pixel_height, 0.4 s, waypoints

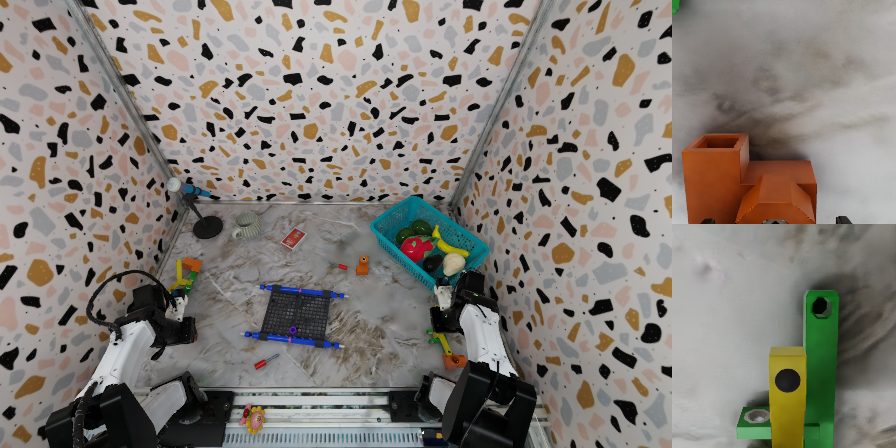R 317 824 316, 0 97 23, 100 0 3, 30. L -429 843 287, -4 97 25, 99 0 16, 51. Camera 889, 1 76 64, 100 -1 0

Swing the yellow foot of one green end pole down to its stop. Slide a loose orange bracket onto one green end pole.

R439323057500500500501 L187334040500500500501
